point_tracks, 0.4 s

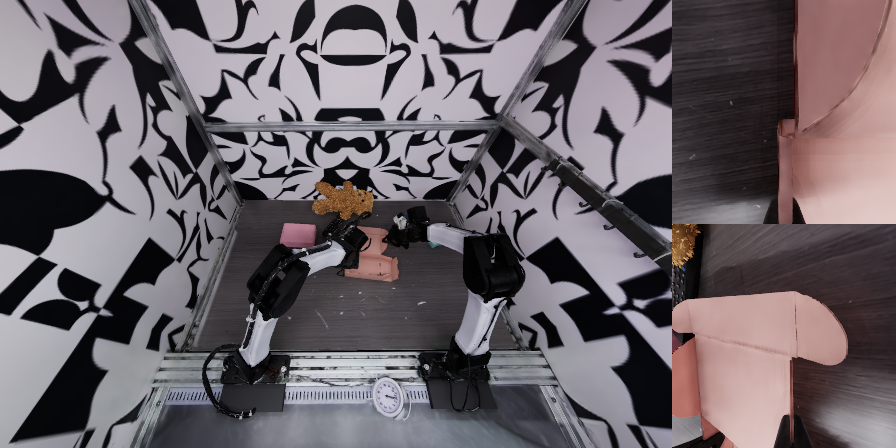R 212 71 893, -57 22 79, 77 48 42, 1. L 42 160 859, 7 31 95, 99 8 -10, 5. Camera 802, 0 -62 -78
0: (408.3, 235.4, 0.799)
1: (383.2, 239.2, 0.889)
2: (386.4, 241.4, 0.898)
10: (345.4, 257.7, 0.745)
11: (349.2, 262.6, 0.857)
12: (343.1, 262.0, 0.860)

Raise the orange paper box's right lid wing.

0: (382.3, 229.8, 0.778)
1: (378.5, 240.6, 0.887)
2: (383.2, 240.7, 0.884)
10: (345.0, 257.8, 0.752)
11: (348.4, 262.7, 0.865)
12: (343.4, 262.3, 0.867)
